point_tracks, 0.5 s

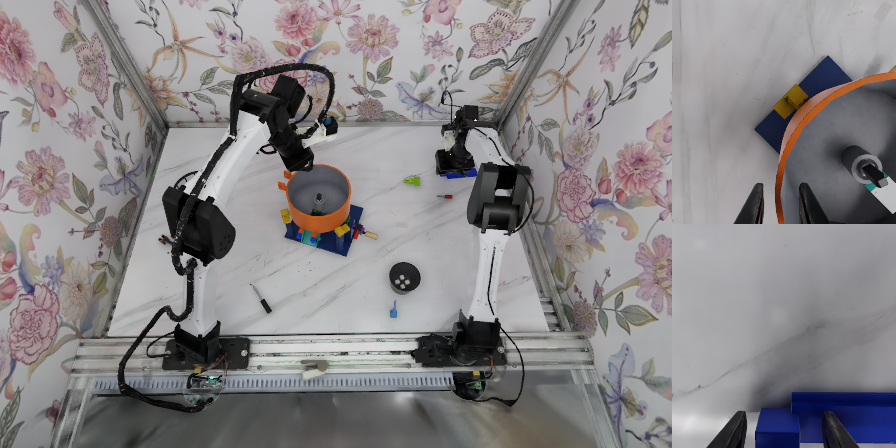R 344 -167 1115, -2 25 97, 99 -10 5, 47. L -74 -150 887, 32 29 90, 43 80 -41, 22. Camera 903, 0 -50 -87
0: (459.9, 153.5, 0.999)
1: (435.6, 171.6, 1.113)
2: (456.6, 169.6, 1.116)
10: (284.7, 139.2, 0.779)
11: (309.8, 170.0, 0.878)
12: (303.1, 157.5, 0.896)

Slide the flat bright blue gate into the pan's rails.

0: (459.8, 153.5, 0.999)
1: (442.9, 170.9, 1.114)
2: (449.2, 170.3, 1.115)
10: (284.7, 139.3, 0.779)
11: (309.8, 170.2, 0.878)
12: (303.0, 157.5, 0.896)
